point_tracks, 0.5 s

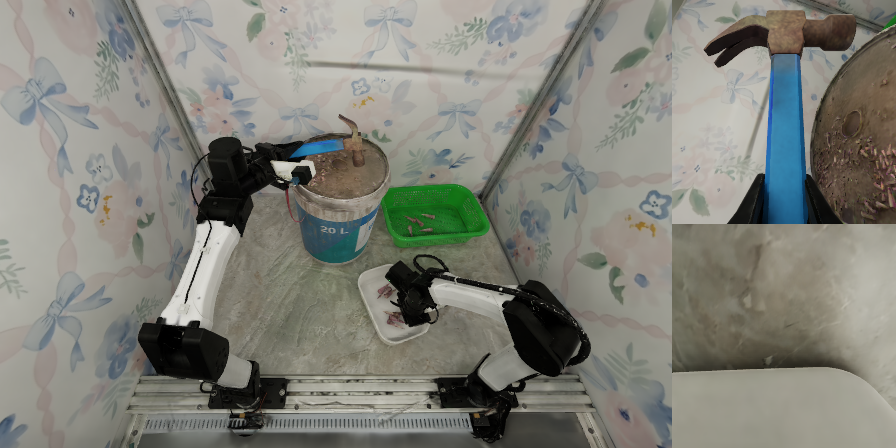R 227 285 875, 4 56 83, 24 80 -55, 29. L -87 -172 660, 69 -55 48, 18 76 62, 25. Camera 884, 1 -63 -78
0: (415.7, 302.5, 0.776)
1: (405.3, 307.2, 0.889)
2: (411.3, 322.6, 0.862)
10: (257.9, 175.2, 0.603)
11: (301.8, 160.1, 0.674)
12: (296.8, 142.7, 0.647)

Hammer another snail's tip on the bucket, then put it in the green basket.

0: (414.6, 302.3, 0.785)
1: (404.2, 306.5, 0.899)
2: (409.9, 321.8, 0.872)
10: (257.9, 175.2, 0.603)
11: (300.5, 155.4, 0.666)
12: (298.3, 147.6, 0.654)
